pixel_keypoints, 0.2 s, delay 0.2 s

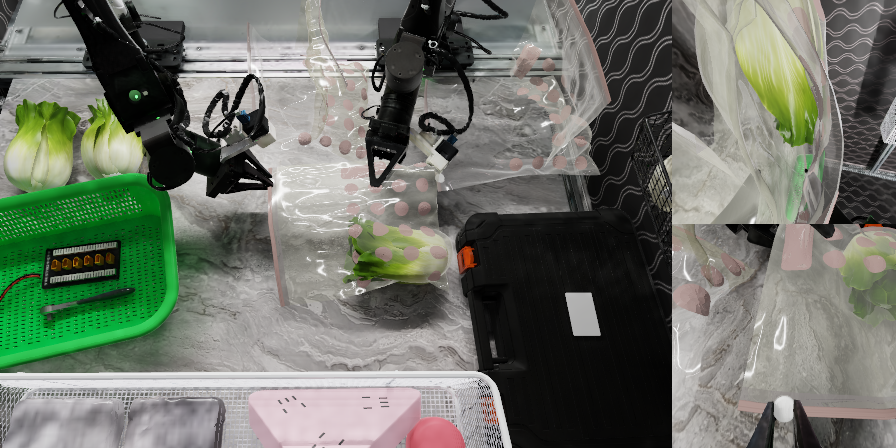R -122 -75 731, 77 28 57, 13 81 -58, 14. L 69 -72 723, -26 96 -4, -15 -8 -99, 36. Camera 716, 0 -38 -92

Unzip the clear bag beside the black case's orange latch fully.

R363448481430473483431493487 L559335501539432504541440496
